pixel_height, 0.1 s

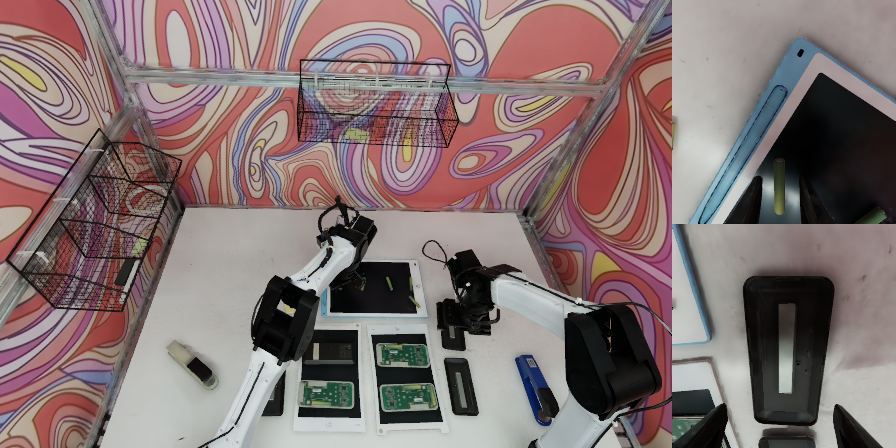R 320 851 415, -3 100 7, 99 3 -11, 75. L 30 871 560, -12 97 22, 85 -1 52, 24. Camera 894, 2 75 66, 100 -3 0

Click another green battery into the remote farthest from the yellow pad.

R455328043500500500499 L338282024500500500476
